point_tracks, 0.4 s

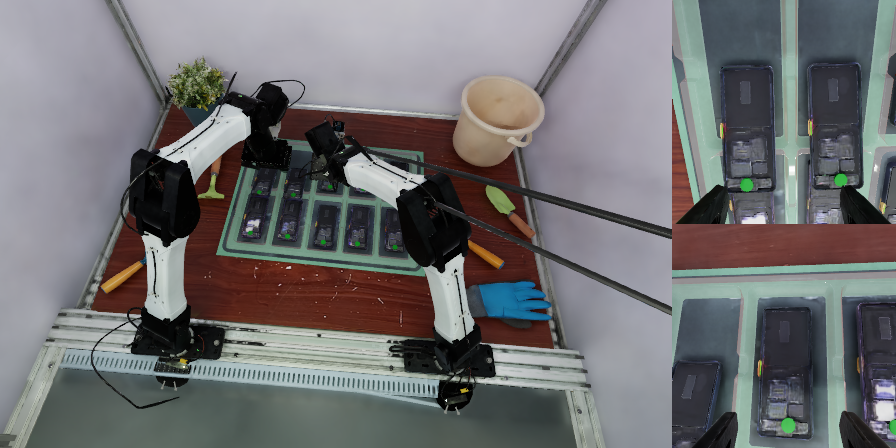R -9 -149 986, -3 -14 99, 99 12 5, 62. L -167 -148 946, 3 31 95, 99 11 -6, 67. Camera 872, 2 -48 -88
0: (333.9, 168.3, 0.867)
1: (317.5, 167.1, 0.984)
2: (347.7, 171.0, 0.988)
10: (261.4, 143.0, 0.832)
11: (288.1, 168.7, 0.943)
12: (255.1, 165.3, 0.949)

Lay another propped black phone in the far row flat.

0: (368.3, 169.3, 0.830)
1: (345.2, 165.1, 0.943)
2: (376.1, 169.6, 0.952)
10: (288.0, 152.0, 0.860)
11: (311.3, 175.1, 0.972)
12: (278.8, 172.6, 0.977)
